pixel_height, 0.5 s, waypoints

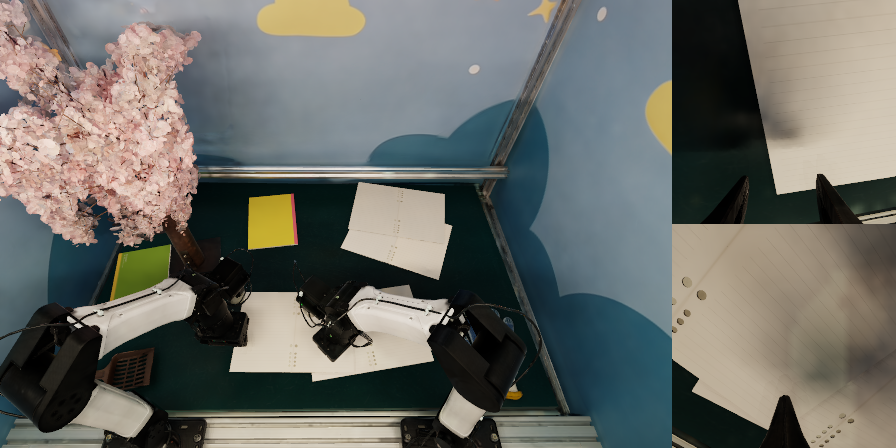R 4 838 321, -9 99 10, 71 -1 70, 0. L -238 842 327, 10 99 -2, 99 -11 -11, 50. Camera 885, 0 78 63, 100 -1 0

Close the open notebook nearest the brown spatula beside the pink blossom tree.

R335347027499500500500 L237346023499501500499
